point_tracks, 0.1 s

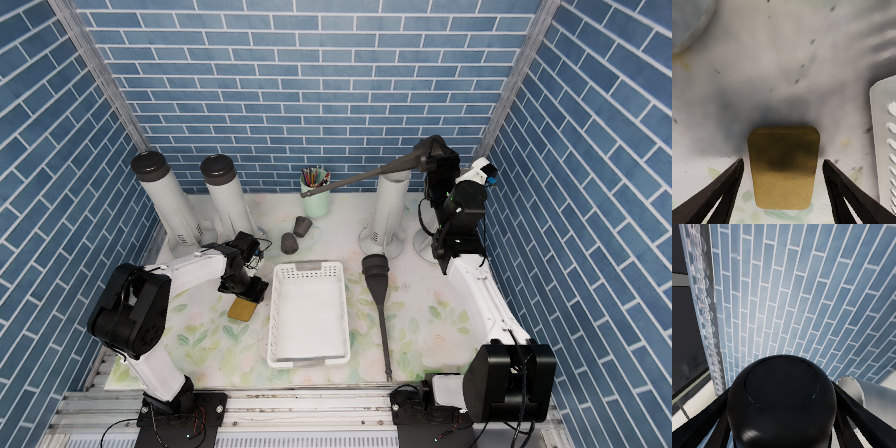R 230 -160 715, -7 -88 47, 23 44 87, 86. L -268 215 931, 1 56 83, 95 25 -18, 84. Camera 881, 1 -64 -77
0: (446.2, 199.1, 0.658)
1: (435.3, 140.7, 0.669)
2: (432.9, 169.5, 0.761)
10: (237.4, 278.3, 0.831)
11: (263.8, 299.4, 0.922)
12: (233.2, 289.4, 0.941)

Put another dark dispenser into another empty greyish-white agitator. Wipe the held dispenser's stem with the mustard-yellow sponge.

0: (446.2, 199.1, 0.658)
1: (434.8, 146.8, 0.686)
2: (433.3, 164.5, 0.743)
10: (237.5, 277.7, 0.831)
11: (264.1, 298.8, 0.922)
12: (233.2, 288.7, 0.941)
